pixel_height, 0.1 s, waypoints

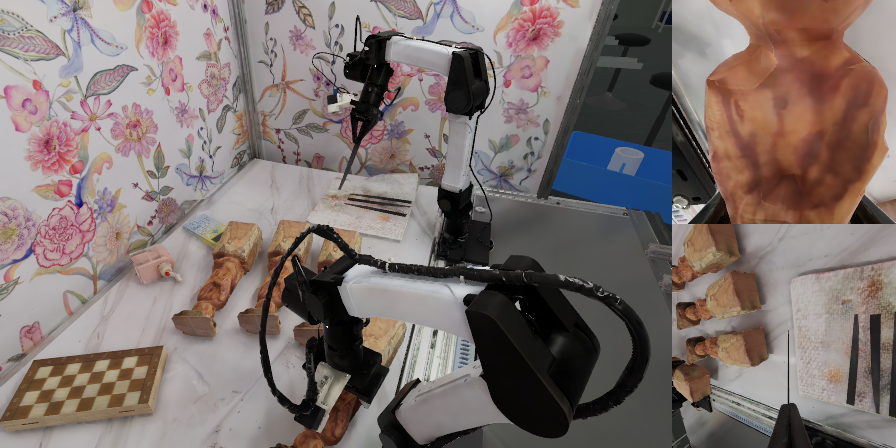R 49 437 974, -34 87 -36, 38 48 79, 2. L 9 612 363, 4 100 -3, -86 5 51, 77. Camera 675, -1 59 80, 100 1 0

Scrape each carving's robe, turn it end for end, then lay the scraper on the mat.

R357139238499499500498 L349368128501499498459
